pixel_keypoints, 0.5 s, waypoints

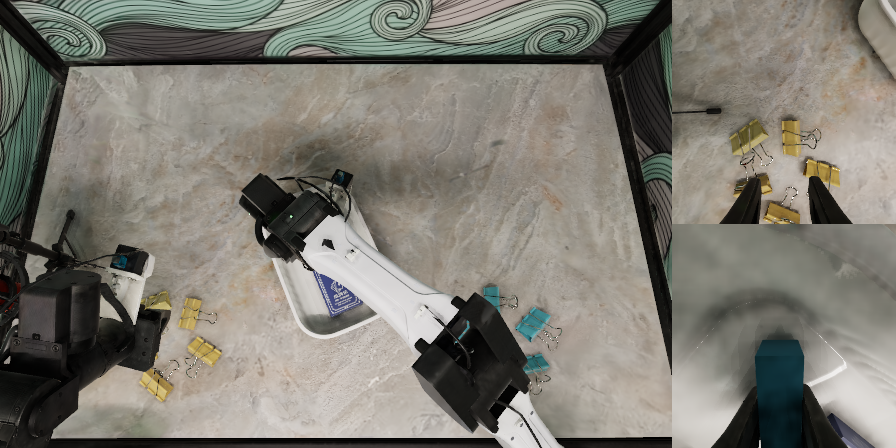R -17 23 763, 17 2 99, 91 38 -16, 23. L -263 130 617, 11 -13 99, 97 21 -8, 36. Camera 753, -1 -30 -95

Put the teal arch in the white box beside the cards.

R475519497475508499505528496 L261687500337642500297628500
